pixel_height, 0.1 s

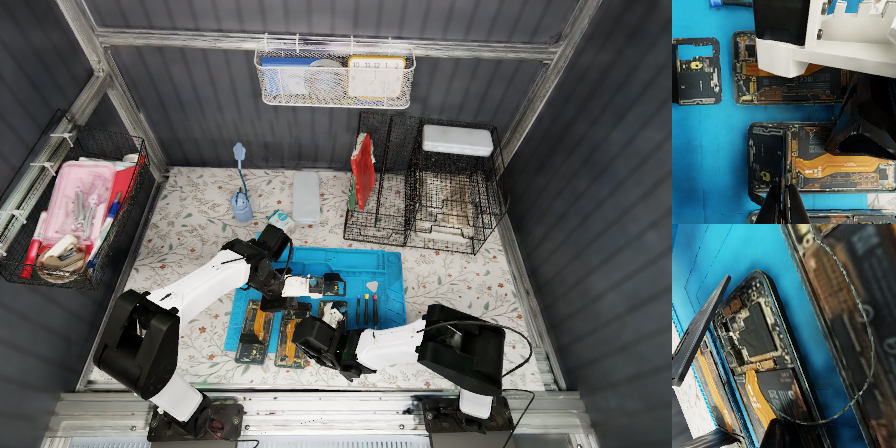R -65 908 281, -51 74 44, 63 67 -39, 0. L -84 839 339, 41 91 -5, -6 -3 -100, 1. Camera 932, 2 82 57, 100 -3 0

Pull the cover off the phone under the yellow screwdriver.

R308341002495499490500 L293302101502500499499
